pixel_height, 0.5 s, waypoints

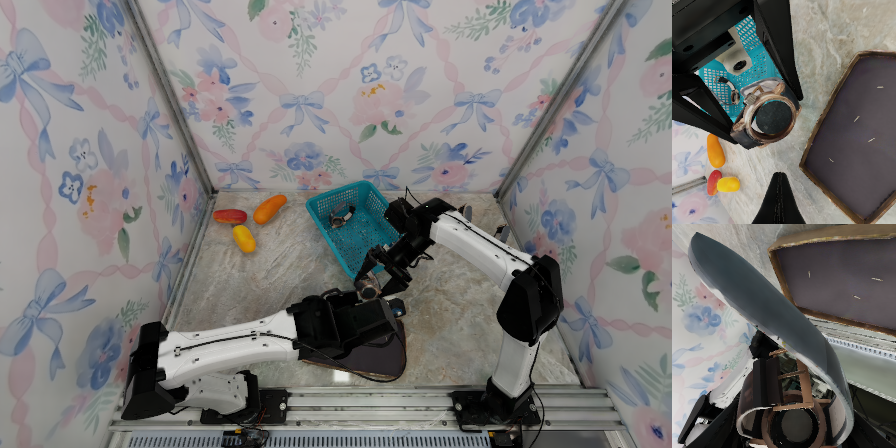R 98 664 352, -66 60 -45, 75 50 -43, 67. L 55 647 298, 23 69 68, 25 63 -73, 0. Camera 871, 2 77 63, 100 -2 0

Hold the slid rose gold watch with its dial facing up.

R358284215486505509495 L354295238505499494499
